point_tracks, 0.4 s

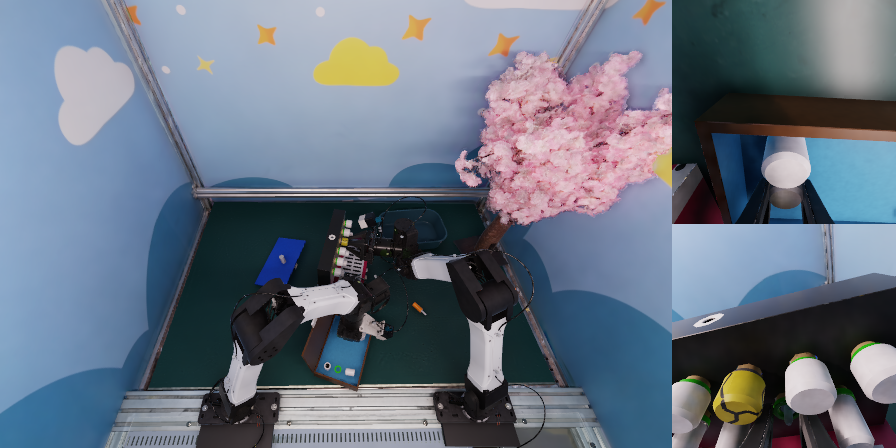R 32 59 915, -97 -10 20, 22 -57 79, 20. L 44 323 882, -1 64 76, -25 74 -63, 23. Camera 903, 1 -65 -76
0: (385.1, 247.4, 0.891)
1: (345.0, 247.1, 0.899)
2: (347.5, 239.2, 0.931)
10: (353.0, 315.3, 0.791)
11: (349.0, 338.6, 0.869)
12: (352.2, 324.7, 0.896)

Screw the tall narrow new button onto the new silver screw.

0: (385.1, 247.4, 0.891)
1: (345.2, 246.4, 0.902)
2: (347.3, 239.7, 0.928)
10: (352.5, 324.0, 0.763)
11: (349.8, 343.1, 0.849)
12: (351.6, 336.4, 0.861)
